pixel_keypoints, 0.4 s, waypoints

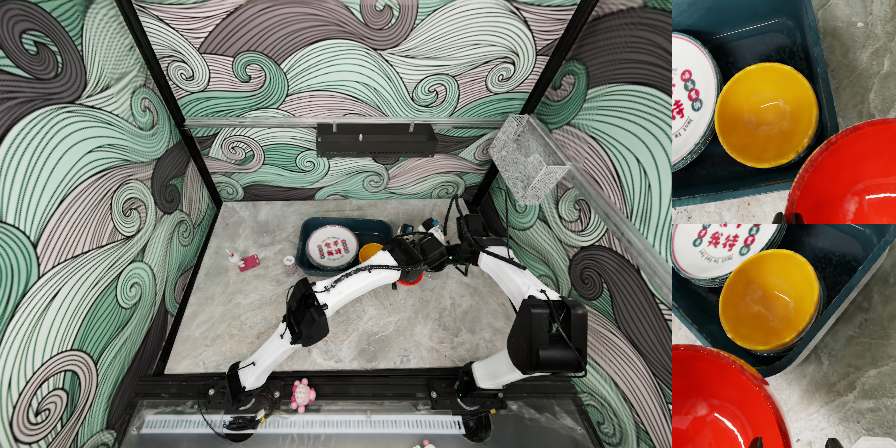R 264 108 868, -59 18 79, 75 -25 62, 30. L 167 115 836, -3 3 100, 95 30 2, 5. Camera 884, 0 -65 -76

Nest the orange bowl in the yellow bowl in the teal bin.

R615548507576558502586549509 L565564503556558503551556503
